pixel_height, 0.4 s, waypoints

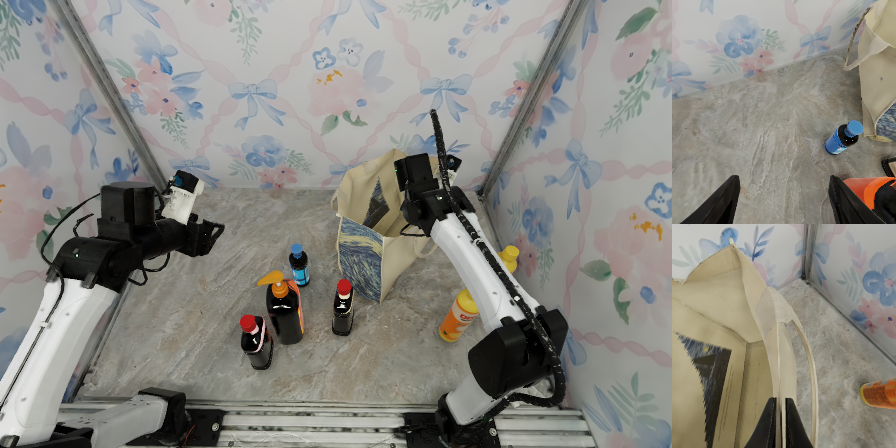R 230 568 528, 41 63 66, 82 6 -57, 6. L -272 530 438, 30 59 75, 92 2 -38, 65. Camera 856, 0 77 64, 100 0 0

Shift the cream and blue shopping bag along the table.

R437198282495452495494 L206224326500500500499
